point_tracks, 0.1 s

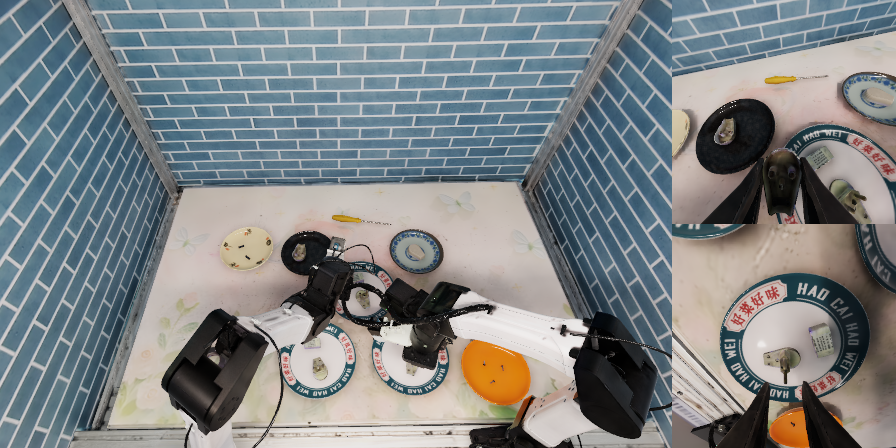R 179 288 828, 1 61 79, 32 -75 57, 31. L -2 111 941, 15 -33 93, 98 21 -8, 36. Camera 899, -1 -62 -79
0: (427.0, 333.6, 0.733)
1: (414.4, 365.0, 0.813)
2: (419.1, 342.9, 0.843)
10: (327.3, 291.8, 0.829)
11: (346.1, 270.5, 0.939)
12: (324.5, 265.7, 0.943)

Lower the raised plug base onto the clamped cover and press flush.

0: (423.8, 337.0, 0.751)
1: (410.8, 366.7, 0.833)
2: (415.8, 344.9, 0.862)
10: (327.4, 286.4, 0.823)
11: (345.6, 274.5, 0.938)
12: (326.0, 270.0, 0.944)
